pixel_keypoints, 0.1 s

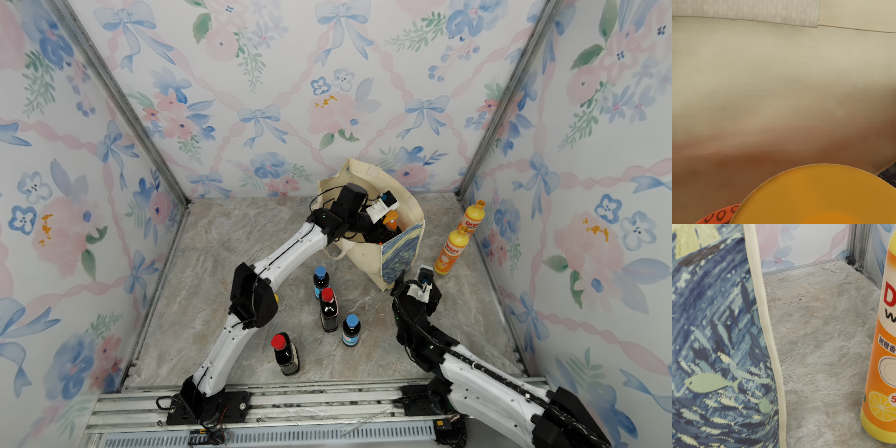R 227 152 812, 31 -61 73, 95 27 -17, 74. L 158 8 881, 83 10 56, 33 71 -62, 56. Camera 918, -1 -61 -80

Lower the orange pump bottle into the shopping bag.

R573645476563585486594599483 L516488447555505453545480447
